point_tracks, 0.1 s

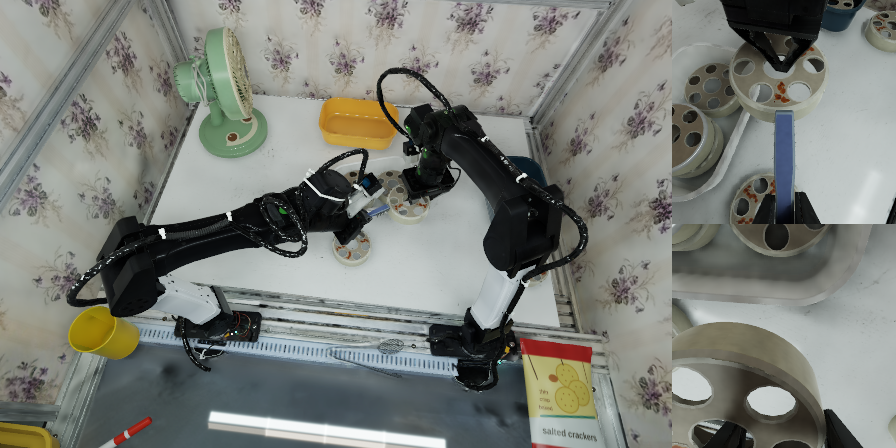R 205 -63 886, 0 50 87, 96 -24 14, 42. L 65 -16 813, 67 -2 74, 49 76 -43, 10. Camera 894, 0 -49 -87
0: (431.7, 166.8, 0.782)
1: (408.6, 201.0, 0.882)
2: (432.5, 195.0, 0.891)
10: (327.7, 217.2, 0.725)
11: (368.5, 222.0, 0.807)
12: (361.5, 211.9, 0.820)

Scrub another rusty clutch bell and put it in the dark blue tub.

0: (431.6, 166.8, 0.783)
1: (416.7, 199.1, 0.886)
2: (424.4, 197.1, 0.889)
10: (329.3, 216.2, 0.725)
11: (368.7, 219.3, 0.810)
12: (364.0, 212.6, 0.818)
